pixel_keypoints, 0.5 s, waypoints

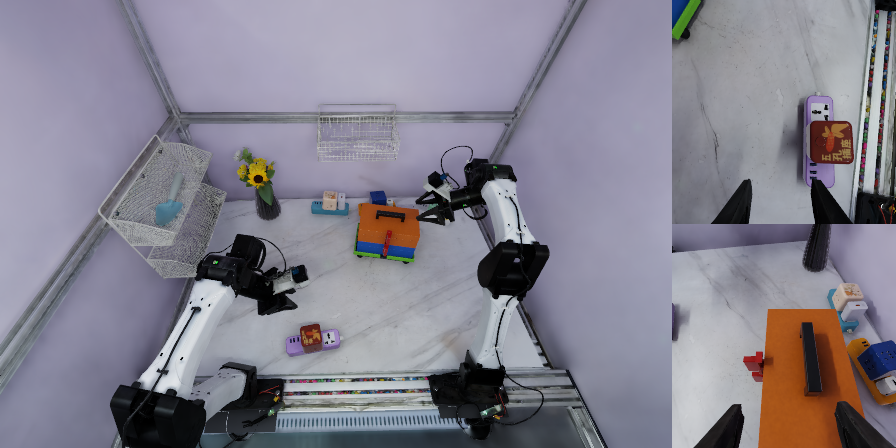R 258 -45 838, -84 23 49, 15 -77 62, 64. L -117 197 722, 58 43 69, 21 75 -63, 40. Camera 874, 0 -64 -77

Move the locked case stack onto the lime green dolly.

R625462503585497500583465509 L421593501457629497455594503
